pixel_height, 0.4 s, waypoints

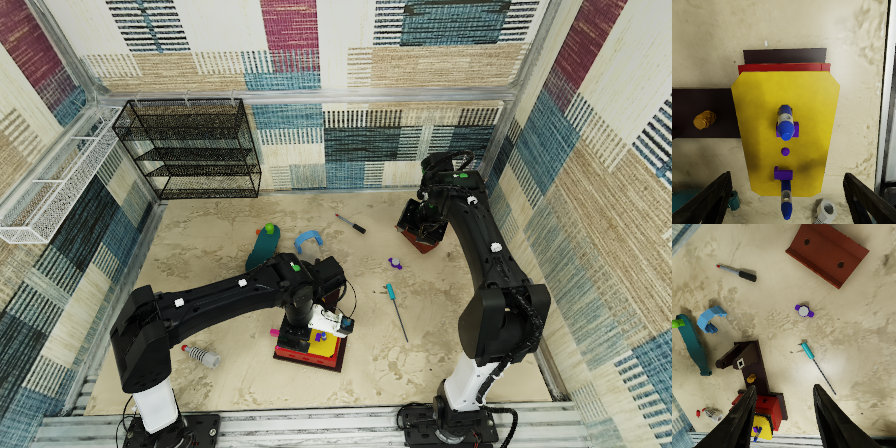R 170 652 504, -22 93 29, 88 32 -35, 48. L -88 762 307, -1 100 1, -22 1 -98, 88. Camera 881, -1 77 63, 100 2 0

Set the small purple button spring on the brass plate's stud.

R404237169496437473499 L304329119500500500499
